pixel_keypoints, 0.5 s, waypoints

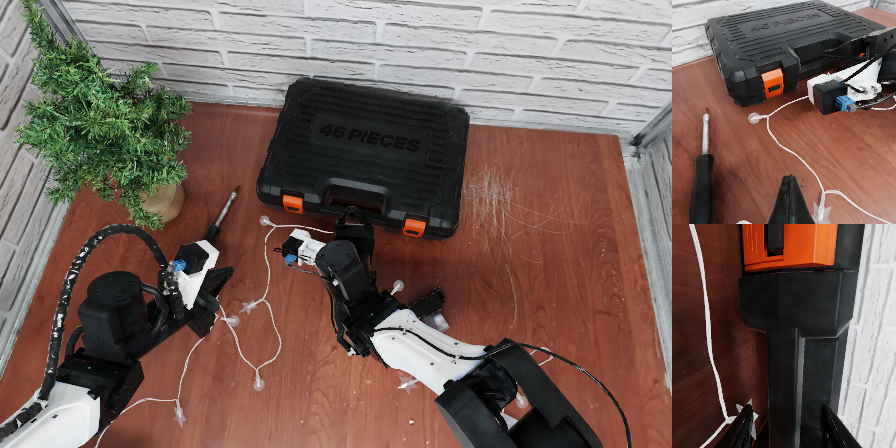R 27 -2 776, 1 -67 74, 8 -74 -67, 48. L -175 81 684, 58 -43 69, 76 58 -28, 0. Camera 757, 0 -41 -91

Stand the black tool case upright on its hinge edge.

R517549540513496530516462544 L326641499395581501386570501
